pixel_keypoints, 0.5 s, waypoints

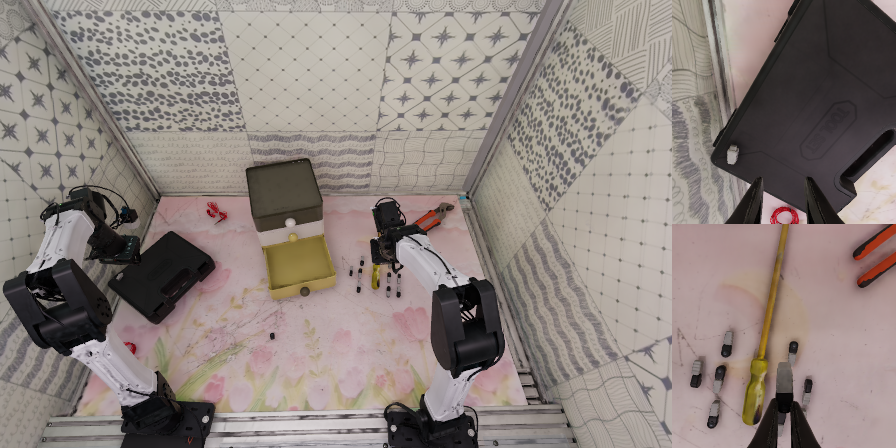R 150 86 939, 9 21 97, 99 -9 -7, 10. L -557 101 890, -5 49 87, 100 2 4, 31. Camera 908, 1 -61 -79

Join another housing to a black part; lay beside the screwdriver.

R572541591561564568568566569 L269524548292570519270566514
